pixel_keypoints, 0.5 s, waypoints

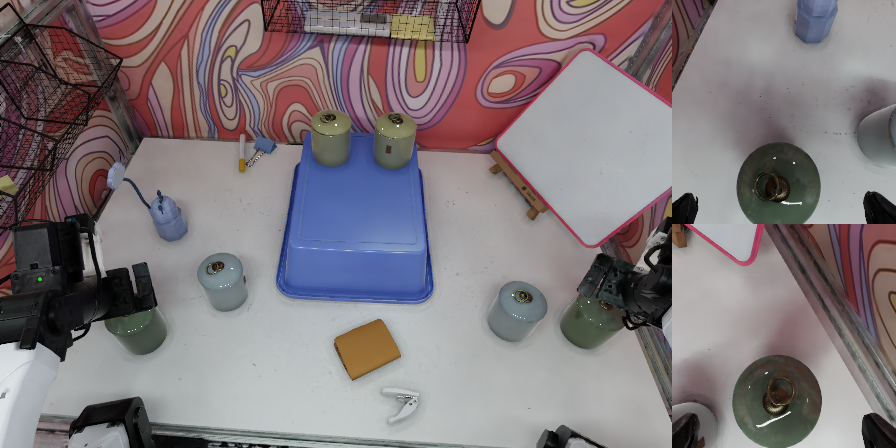R 454 110 676, 30 14 94, 85 41 -33, 93. L -344 103 663, -16 3 99, 97 -19 16, 93. Camera 736, 0 -64 -77

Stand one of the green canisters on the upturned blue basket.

R816605500747579501827630499 L245622511318599509240622509
